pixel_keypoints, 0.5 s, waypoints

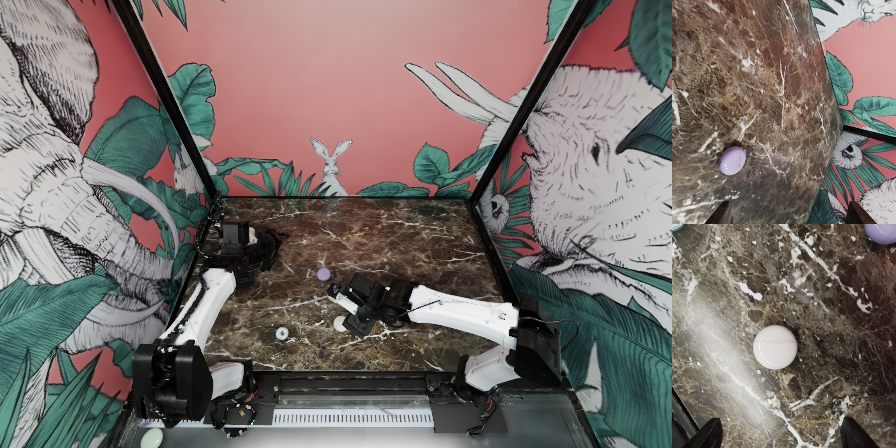R 52 266 782, -31 43 85, 50 -68 53, 68. L -168 68 837, 48 -12 87, 41 -85 -34, 67. Camera 887, 0 -63 -77

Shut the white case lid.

R536628503510661498525618505 L417545500451513498440552502
